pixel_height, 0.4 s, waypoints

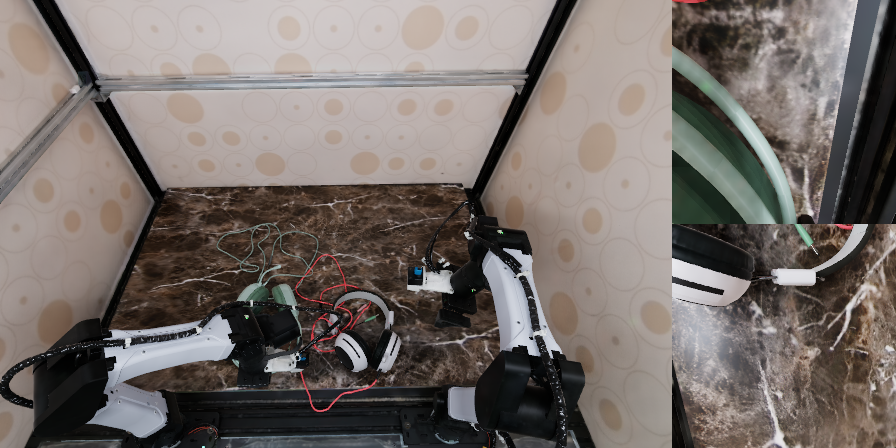R 234 703 348, -30 95 3, 15 1 99, 93. L -178 831 236, -6 100 0, 6 0 -100, 12. Camera 880, 0 77 64, 100 0 0

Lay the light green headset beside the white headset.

R438304177500500500501 L266377025507498494488
